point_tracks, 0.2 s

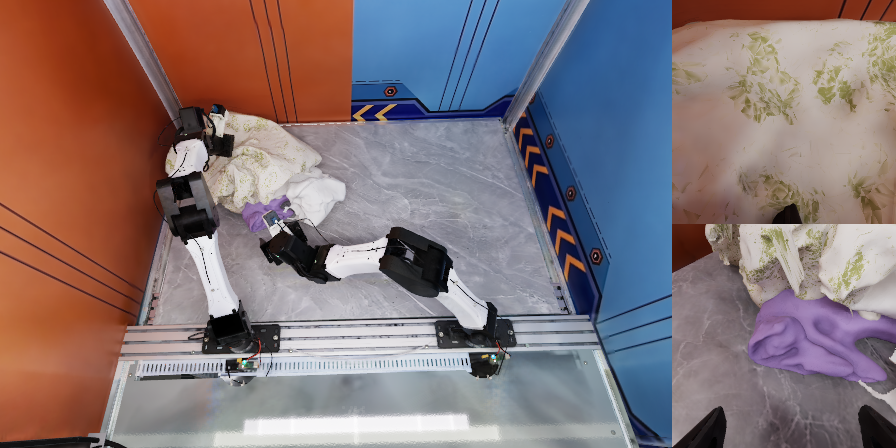R -174 27 1003, -55 -40 74, 78 -55 28, 77. L -347 -260 1140, 19 -25 95, 97 18 -15, 0. Camera 955, -2 -48 -88
0: (294.1, 253.0, 0.914)
1: (260.4, 243.3, 0.989)
2: (288.7, 224.2, 1.016)
10: (209.0, 144.7, 1.026)
11: (231.6, 144.0, 1.138)
12: (225.8, 143.0, 1.141)

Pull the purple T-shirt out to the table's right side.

0: (294.0, 253.0, 0.914)
1: (260.5, 243.2, 0.989)
2: (288.5, 224.4, 1.016)
10: (204.9, 149.8, 1.042)
11: (226.5, 150.6, 1.157)
12: (220.8, 149.9, 1.159)
